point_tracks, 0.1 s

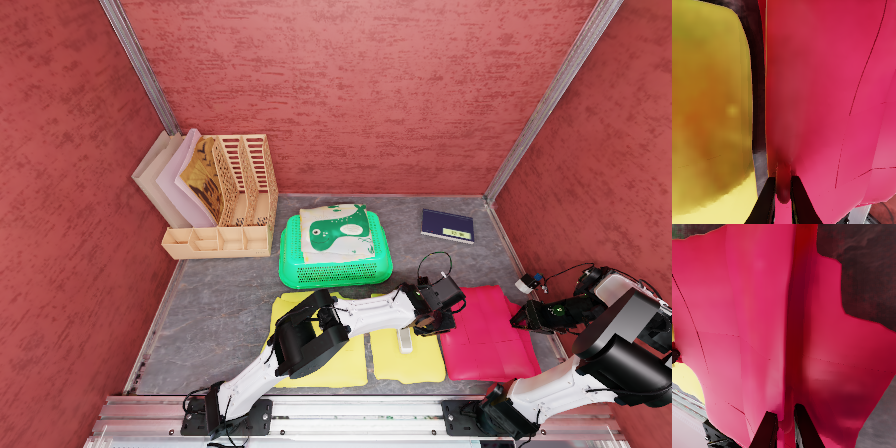R 479 268 727, -45 49 75, 89 32 32, 9. L 288 281 746, 54 49 69, 84 -35 -41, 9. Camera 797, 1 -63 -77
0: (563.1, 313.2, 0.638)
1: (511.3, 323.1, 0.723)
2: (518.6, 325.2, 0.732)
10: (427.3, 315.2, 0.663)
11: (446.0, 325.3, 0.740)
12: (435.5, 327.4, 0.752)

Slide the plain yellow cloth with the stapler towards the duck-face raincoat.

0: (563.9, 312.4, 0.653)
1: (514.0, 320.9, 0.743)
2: (519.0, 322.1, 0.749)
10: (424.1, 311.6, 0.670)
11: (444.5, 319.0, 0.747)
12: (437.5, 320.5, 0.757)
